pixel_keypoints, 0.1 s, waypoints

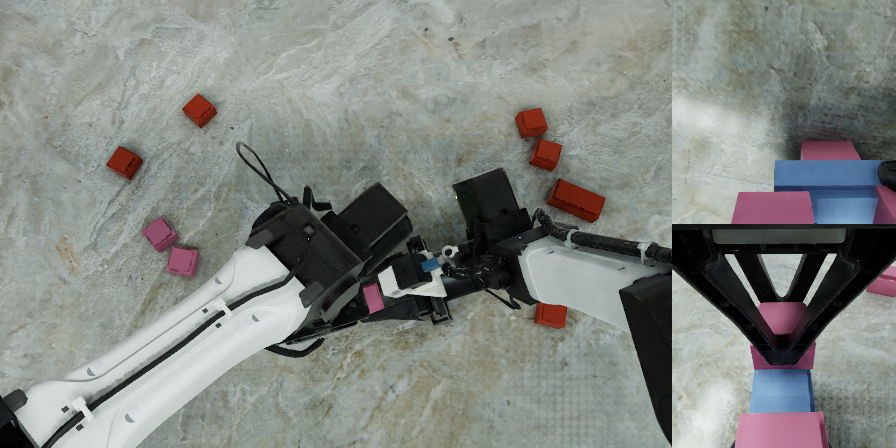R 38 94 709, -92 34 21, -27 -92 29, 31. L -24 103 677, -1 31 95, 96 -27 10, 31. Camera 742, 0 -29 -96

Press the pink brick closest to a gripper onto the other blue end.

R627569499533627507529604494 L475605502486632499470639504
